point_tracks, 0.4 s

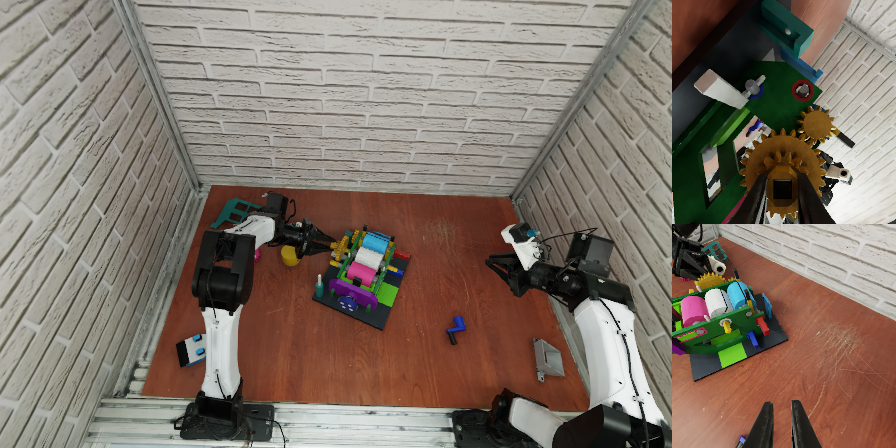R 361 86 777, -54 -19 82, 78 -48 40, 15. L -17 57 958, 94 22 28, 29 -92 -25, 22. Camera 905, 4 -61 -79
0: (548.4, 278.2, 0.679)
1: (488.6, 265.4, 0.770)
2: (497.7, 257.3, 0.784)
10: (288.9, 235.2, 0.925)
11: (332.3, 237.4, 0.953)
12: (328.1, 250.8, 0.964)

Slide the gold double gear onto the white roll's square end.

0: (548.4, 278.2, 0.679)
1: (488.7, 265.2, 0.770)
2: (497.7, 257.2, 0.784)
10: (289.9, 235.7, 0.925)
11: (332.7, 239.8, 0.955)
12: (329.6, 249.4, 0.962)
